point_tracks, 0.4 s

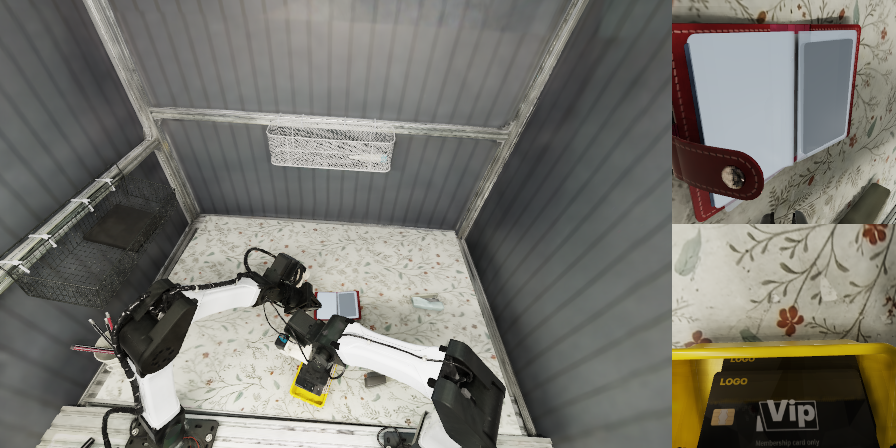R -55 377 707, -21 64 74, 35 -66 67, 84. L -60 256 845, 67 45 59, 74 -49 -47, 9. Camera 843, 3 -70 -71
0: (323.3, 354.5, 0.618)
1: (306.9, 388.4, 0.672)
2: (322.7, 348.0, 0.742)
10: (287.1, 294.2, 0.774)
11: (320.1, 303.9, 0.838)
12: (313.6, 307.0, 0.851)

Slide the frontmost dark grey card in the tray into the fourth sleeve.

0: (323.4, 352.4, 0.614)
1: (307.3, 386.4, 0.668)
2: (322.8, 346.8, 0.736)
10: (287.2, 294.1, 0.774)
11: (320.2, 303.8, 0.838)
12: (313.5, 307.0, 0.852)
